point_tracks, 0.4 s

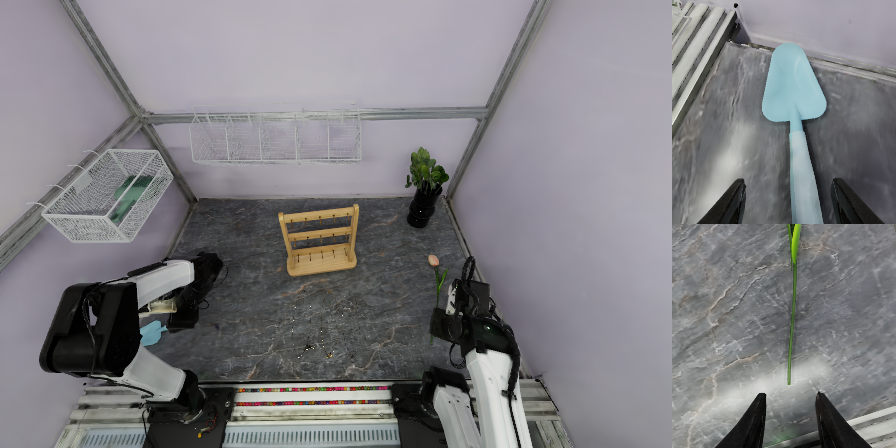R 289 271 662, 12 31 94, 95 25 -20, 40. L -469 279 720, -63 65 42, -32 -71 63, 56. Camera 791, 0 -64 -77
0: (459.6, 329.1, 0.549)
1: (432.3, 321.3, 0.668)
2: (455.6, 328.8, 0.656)
10: (191.1, 297.9, 0.670)
11: (176.4, 307.6, 0.745)
12: (173.9, 332.5, 0.696)

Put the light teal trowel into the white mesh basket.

0: (459.6, 329.1, 0.549)
1: (432.3, 321.2, 0.668)
2: (455.6, 328.8, 0.656)
10: (191.6, 303.3, 0.703)
11: (178.1, 310.9, 0.779)
12: (176.2, 335.3, 0.733)
